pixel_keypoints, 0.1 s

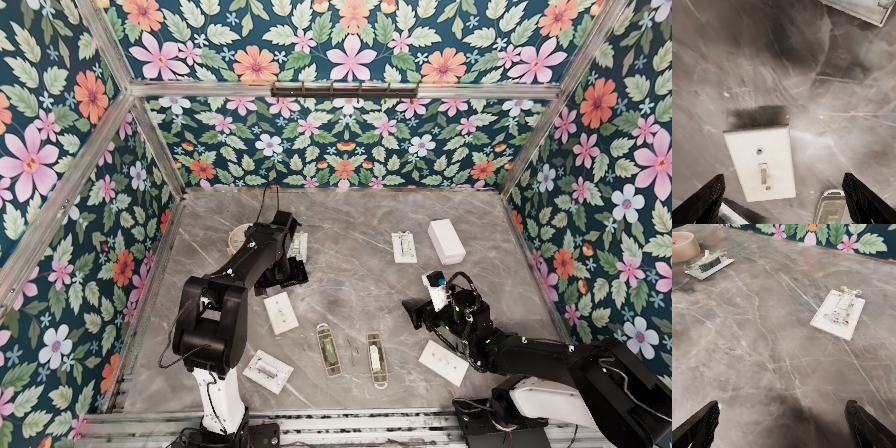R 222 191 926, -46 -30 83, 86 -39 34, 91. L -141 169 930, 0 58 81, 95 -25 17, 86. Camera 923, 2 -61 -79

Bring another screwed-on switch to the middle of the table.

R617643500566623499600592501 L439578485468606479425628473
